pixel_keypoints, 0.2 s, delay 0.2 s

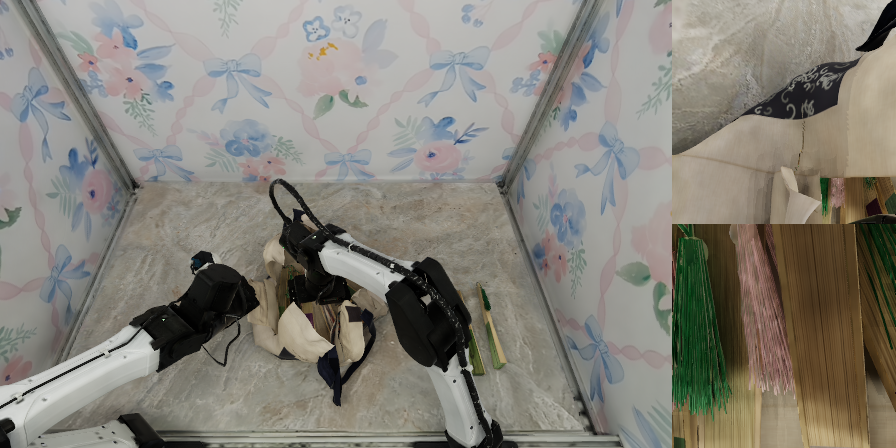R -42 185 914, -8 60 79, 97 -12 19, 84. L -183 142 828, 23 -15 96, 79 -55 -27, 2. Camera 876, 0 -63 -77

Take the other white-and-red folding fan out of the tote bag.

R484589518463635515503624510 L384631500416597501411603499
